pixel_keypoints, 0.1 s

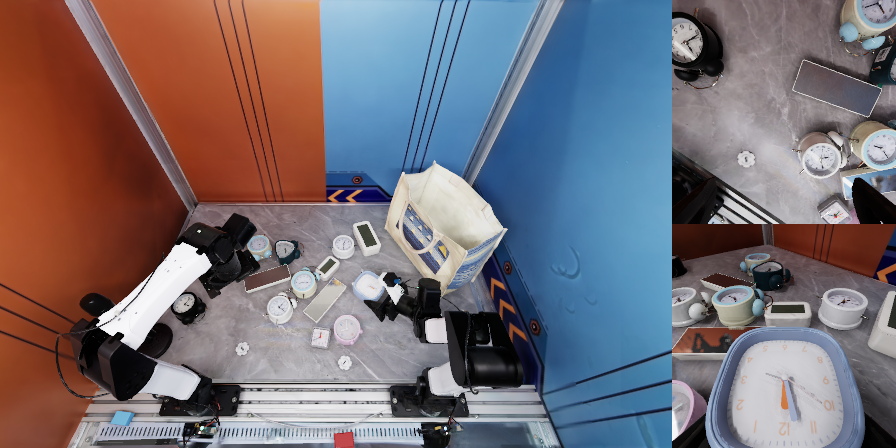R 126 218 890, -74 -21 64, 61 -59 52, 87. L -282 155 775, -15 48 87, 77 -50 40, 94. Camera 901, 0 -65 -76

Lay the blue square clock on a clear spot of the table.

R573628526534620531544596508 L389561496416565500376602494
